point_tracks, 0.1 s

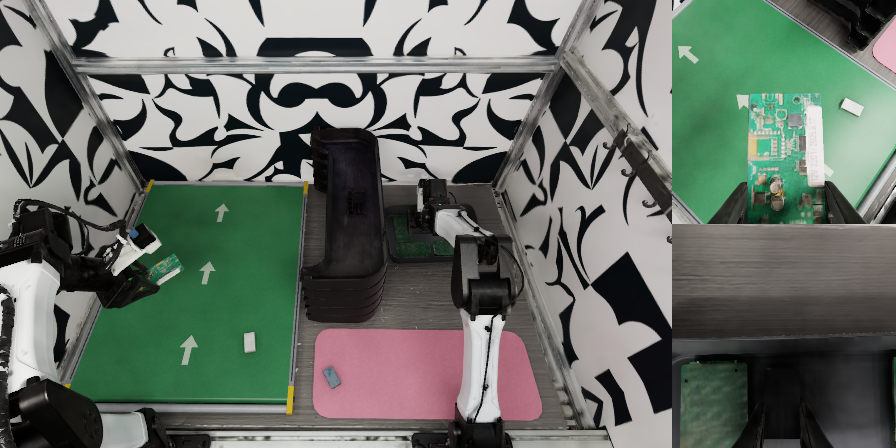R 245 -4 1123, 0 6 100, 100 -2 0, 22. L -374 111 759, 43 21 88, 64 62 -46, 47. Camera 911, 1 -61 -79
0: (429.9, 220.0, 1.003)
1: (412.7, 222.9, 1.123)
2: (427.0, 222.7, 1.123)
10: (85.9, 274.5, 0.654)
11: (153.8, 291.8, 0.744)
12: (139.9, 268.7, 0.775)

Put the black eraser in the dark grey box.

0: (431.2, 220.4, 1.008)
1: (413.9, 222.9, 1.127)
2: (425.6, 222.6, 1.128)
10: (85.9, 274.4, 0.654)
11: (152.6, 289.8, 0.747)
12: (140.9, 270.5, 0.772)
